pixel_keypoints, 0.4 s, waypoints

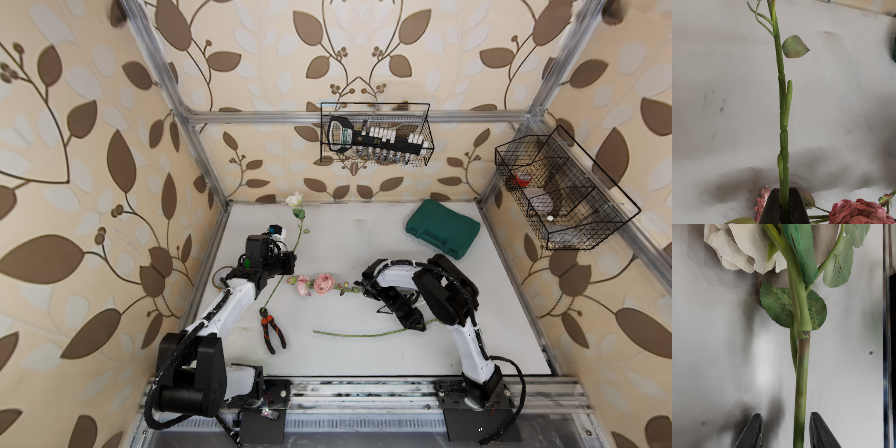R 267 320 878, 67 67 31, 16 28 -95, 26. L -139 109 888, 41 -10 91, 91 -7 -42, 2. Camera 905, -1 -64 -77

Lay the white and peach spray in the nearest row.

R574602381588612431600631427 L445543556477545521475543521
